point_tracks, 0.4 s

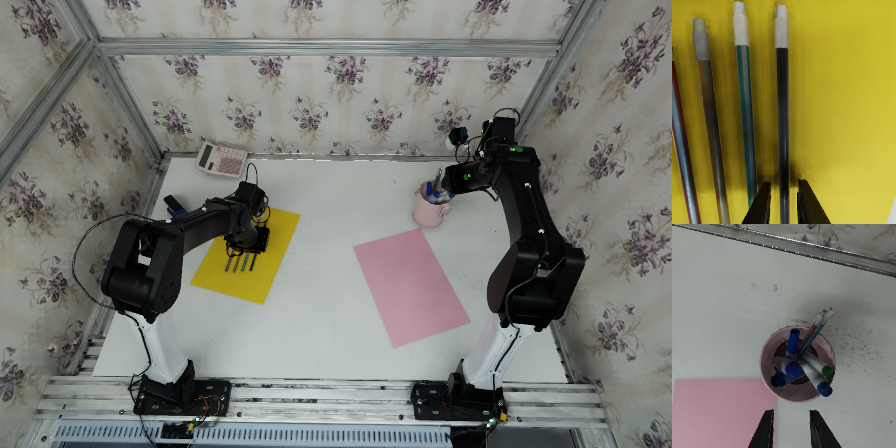R 283 -103 884, -21 4 98, 96 -19 22, 22. L -222 64 983, 3 36 93, 99 13 -8, 15. Camera 868, 1 -57 -82
0: (478.9, 174.2, 0.767)
1: (442.0, 184.0, 0.879)
2: (457.1, 181.1, 0.889)
10: (244.2, 232.8, 0.871)
11: (262.1, 248.1, 0.981)
12: (249.8, 246.4, 0.984)

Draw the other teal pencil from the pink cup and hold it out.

0: (496.0, 166.7, 0.839)
1: (450.6, 161.6, 0.928)
2: (461.4, 162.3, 0.949)
10: (242.7, 228.5, 0.855)
11: (261.3, 244.5, 0.966)
12: (248.5, 242.8, 0.968)
